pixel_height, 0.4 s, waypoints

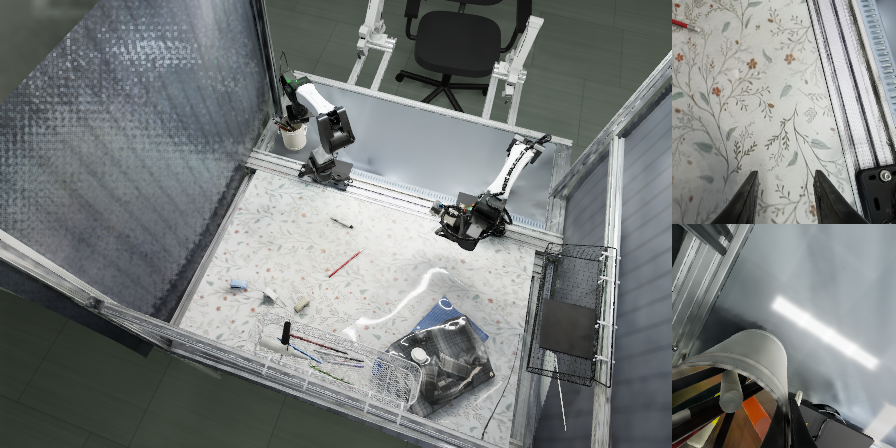R -128 1330 1117, 0 97 23, 97 -6 23, 5. L 362 1323 648, -50 82 27, 48 0 88, 38. Camera 1448, 0 89 45, 100 0 0

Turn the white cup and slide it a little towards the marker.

R298121117500452507495 L441228125500499500499
